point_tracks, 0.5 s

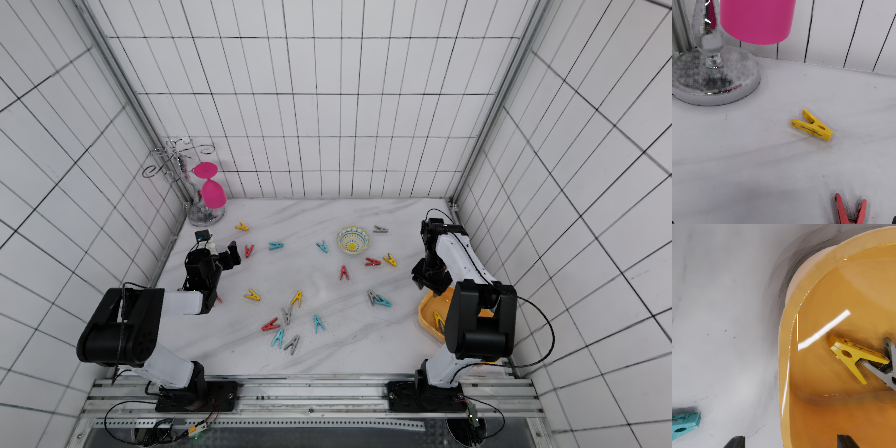R 278 198 853, 8 70 71, 74 43 -51, 42. L -385 77 940, -14 -52 84, 98 -18 5, 92. Camera 887, 0 -64 -77
0: (435.4, 266.3, 0.768)
1: (419.5, 284.5, 0.869)
2: (438.4, 296.0, 0.837)
10: (211.4, 271.1, 0.839)
11: (236.5, 244.1, 0.943)
12: (202.7, 250.4, 0.937)

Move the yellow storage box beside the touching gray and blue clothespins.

0: (433.5, 272.0, 0.790)
1: (418.2, 288.9, 0.891)
2: (436.4, 300.2, 0.860)
10: (211.4, 271.1, 0.839)
11: (236.5, 244.0, 0.943)
12: (202.6, 250.3, 0.937)
